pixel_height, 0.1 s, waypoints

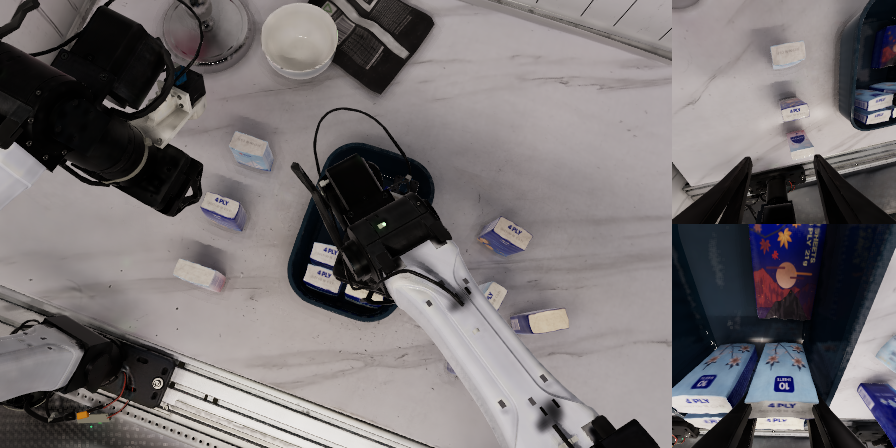R 52 682 84, -1 100 -1, 94 0 -33, 41. L -200 577 179, 13 99 3, 87 -10 -48, 65. Camera 751, 0 98 22, 100 0 0

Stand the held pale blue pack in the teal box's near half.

R375274060499500499494 L171183173501499500501
